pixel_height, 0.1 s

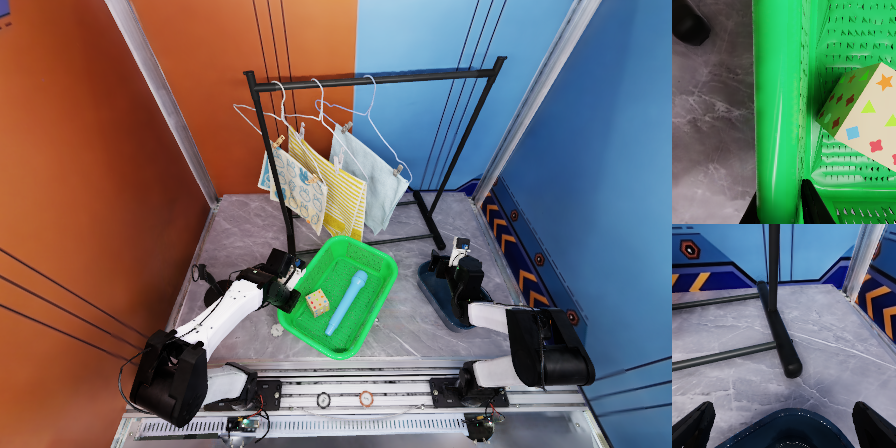R 371 768 512, 13 32 94, 99 -1 -14, 93. L -146 804 370, 16 95 26, 86 -1 -50, 24. Camera 877, 0 77 64, 100 0 0

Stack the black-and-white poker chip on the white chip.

R449255109 L296298073500498501495
